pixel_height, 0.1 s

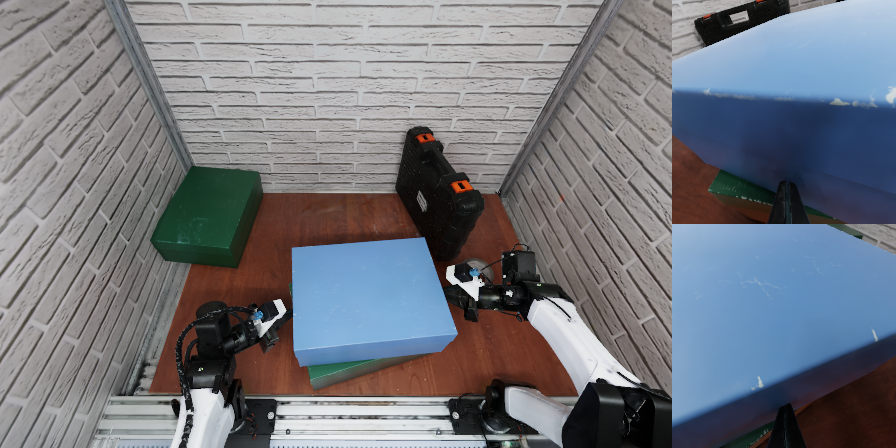R 255 703 356, -85 44 29, 30 -5 95, 0. L -100 720 312, 81 22 54, 50 20 -84, 0. Camera 883, 1 78 63, 100 -1 0

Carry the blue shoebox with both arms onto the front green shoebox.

R439297172493499504500 L289312167504499501500
